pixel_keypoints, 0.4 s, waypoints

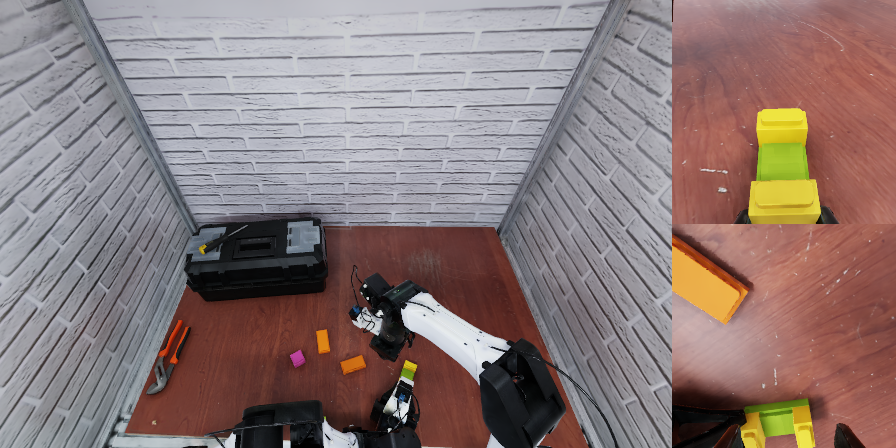R 135 317 801, 2 68 74, 58 -61 54, 48. L 169 426 797, 43 -38 81, 89 32 -33, 30. Camera 891, -3 -69 -72

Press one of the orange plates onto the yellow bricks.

R504634539492671549517656523 L552813500569751506563745493
